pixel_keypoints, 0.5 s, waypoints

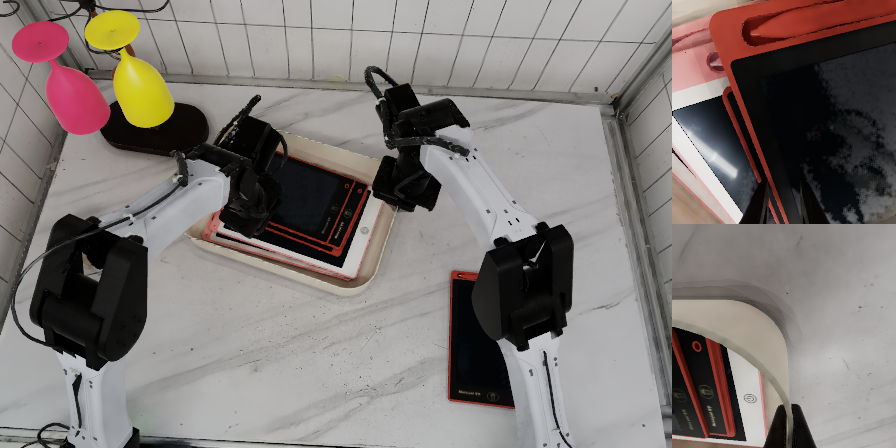R 109 -32 907, -8 42 91, 94 35 -8, 3. L -129 -14 930, 11 24 96, 54 -83 14, 19. Camera 877, 1 -43 -90

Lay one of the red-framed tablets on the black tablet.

R576423499557474498566478498 L416446525439463521429485523
